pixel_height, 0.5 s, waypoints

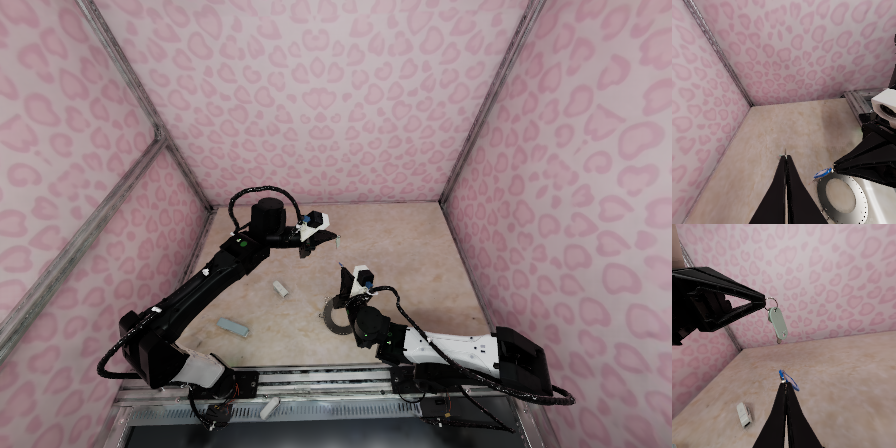R 16 628 335, -28 -1 96, 92 29 27, 2. L -20 546 404, 93 29 23, 16 23 -96, 2. Camera 888, -1 77 63, 100 1 0

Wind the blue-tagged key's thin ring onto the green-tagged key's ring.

R343255320521525495498 L334238330497499501498
